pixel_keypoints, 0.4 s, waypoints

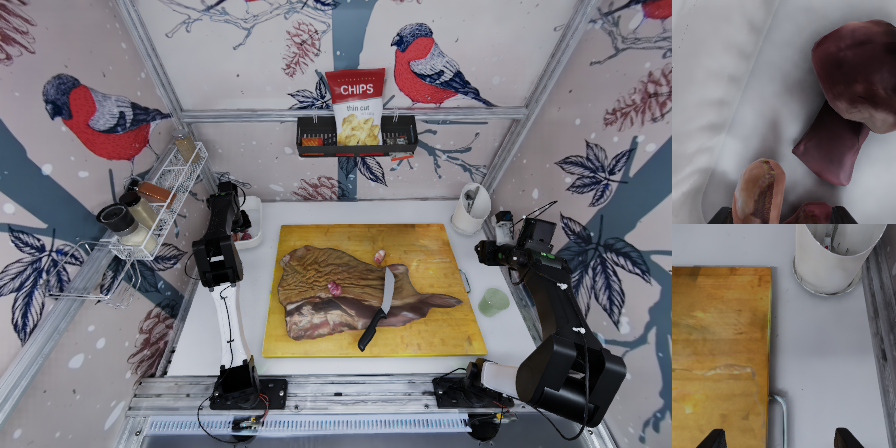R 457 75 821, 1 -7 100, 100 0 -1, 53. L -386 27 1067, -19 41 89, 84 -40 37, 47. Camera 876, -1 -65 -76

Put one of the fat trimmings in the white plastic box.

R676548500637537500663537500 L395483462410498467390511461
